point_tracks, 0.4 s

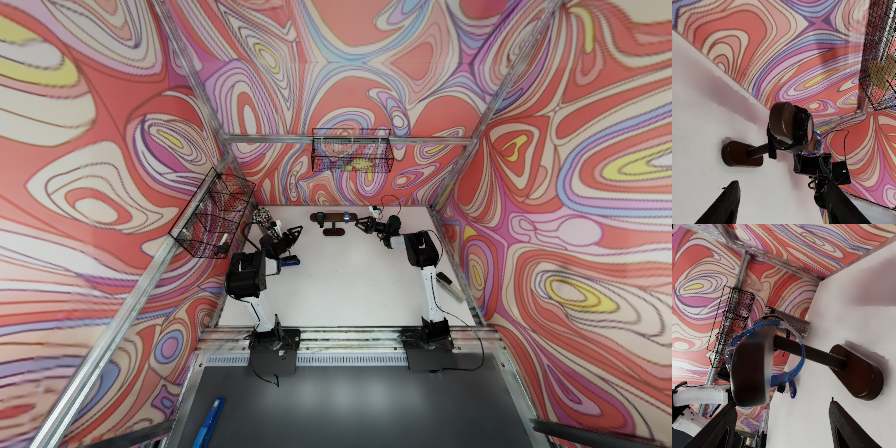R 115 -5 1002, -97 -20 9, 2 30 95, 64. L -183 31 927, 58 -60 55, 38 -40 -84, 55. Camera 896, 0 -62 -78
0: (380.1, 227.6, 0.991)
1: (358.4, 220.4, 0.962)
2: (357.0, 225.3, 1.042)
10: (280.9, 246.5, 0.861)
11: (300.7, 227.4, 0.896)
12: (297.4, 233.1, 0.959)

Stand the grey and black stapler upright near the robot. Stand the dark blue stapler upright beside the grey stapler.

0: (394.9, 231.6, 0.938)
1: (372.2, 221.3, 0.930)
2: (371.9, 224.6, 1.003)
10: (279.9, 252.0, 0.829)
11: (301.5, 234.9, 0.889)
12: (293.5, 239.1, 0.940)
